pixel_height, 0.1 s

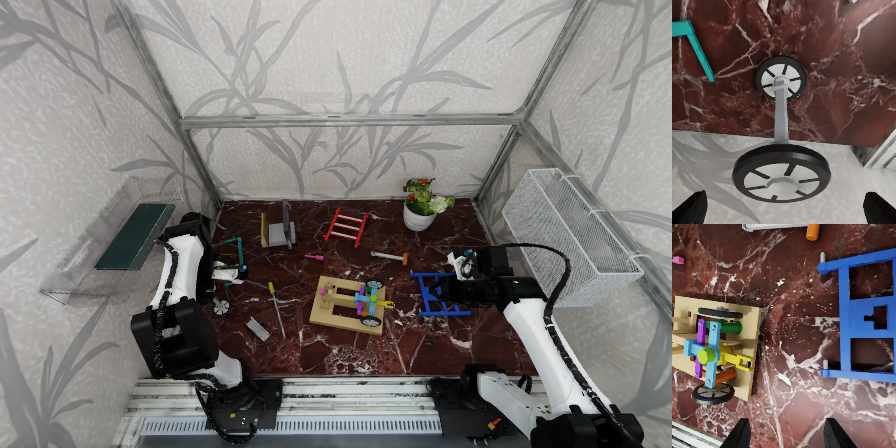R 279 719 343, -42 83 38, 89 46 -1, 42. L -386 724 367, -25 97 -6, 15 -2 -99, 92. Camera 888, -1 77 64, 100 1 0

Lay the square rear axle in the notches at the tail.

R439292169500500500499 L207289151502503501501
